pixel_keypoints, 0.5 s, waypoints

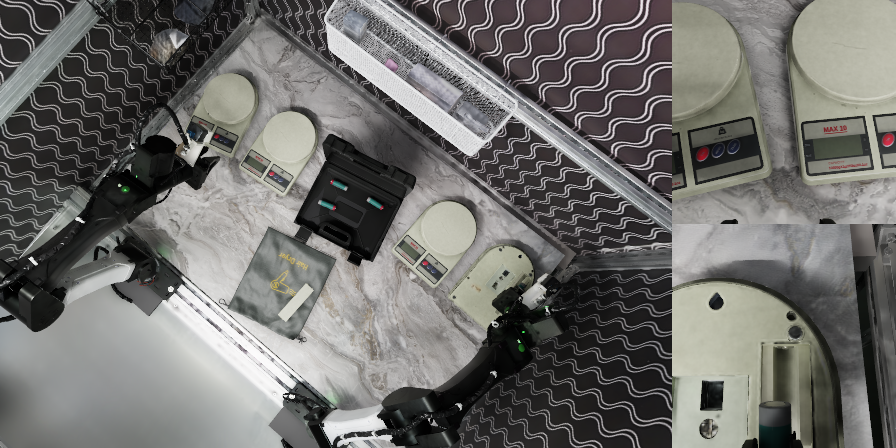R 462 172 1003, 42 -37 83, 75 66 -8, 13. L -309 -167 973, 44 -45 78, 78 62 -8, 35. Camera 1096, 0 -13 -99

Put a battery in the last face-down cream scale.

R685631527682587523691597524 L338424500384410499365387500
